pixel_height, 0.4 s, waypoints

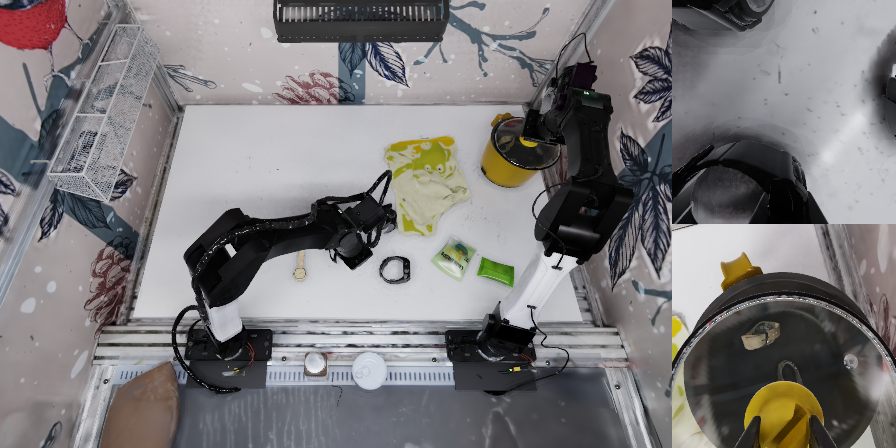R 489 752 636, 11 88 47, 97 1 -26, 28. L 40 899 374, 19 97 15, 59 1 -81, 18. Camera 931, -1 89 46, 100 1 0

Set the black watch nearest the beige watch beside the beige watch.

R533127179500502499493 L354254040499500500493
